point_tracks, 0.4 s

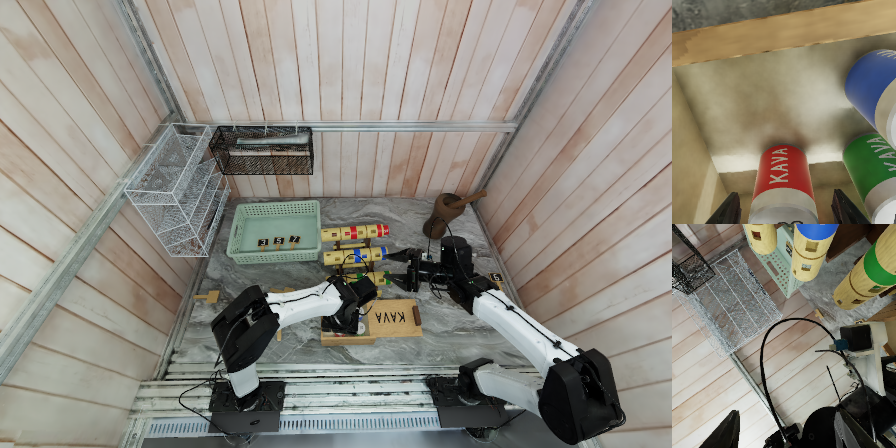R 146 120 772, -90 -6 43, 6 97 25, 57. L 14 322 842, 0 63 77, 99 9 -7, 54. Camera 904, 0 -63 -77
0: (432.5, 272.2, 0.720)
1: (387.5, 253.8, 0.762)
2: (387.9, 279.1, 0.782)
10: (340.8, 313.8, 0.749)
11: (352.5, 329.9, 0.840)
12: (328.5, 327.2, 0.845)

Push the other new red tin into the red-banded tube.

0: (432.5, 272.3, 0.720)
1: (387.5, 253.7, 0.762)
2: (387.9, 279.2, 0.782)
10: (340.3, 313.9, 0.746)
11: (347.4, 329.3, 0.837)
12: (333.3, 327.7, 0.841)
